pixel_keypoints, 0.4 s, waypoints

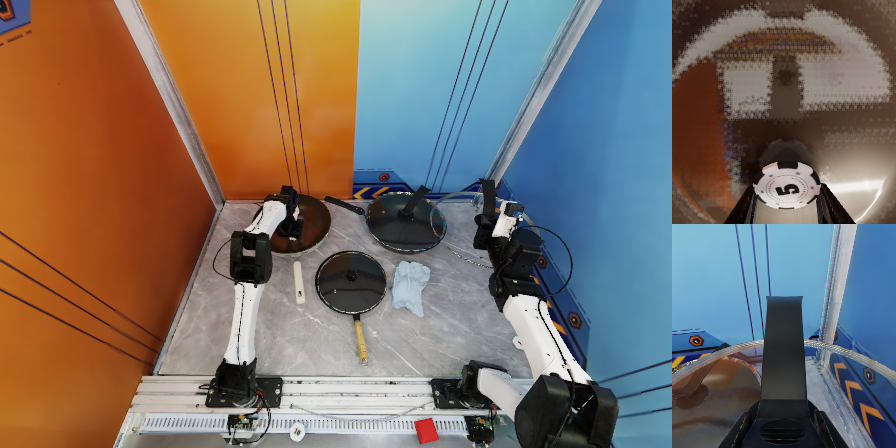R 431 -9 772, 18 -65 74, 98 13 -12, 37. L -173 49 1101, 4 48 88, 99 9 -10, 38. Camera 885, -1 -66 -75

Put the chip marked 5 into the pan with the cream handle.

R665542498651492492658494498 L451497504467519503448517505
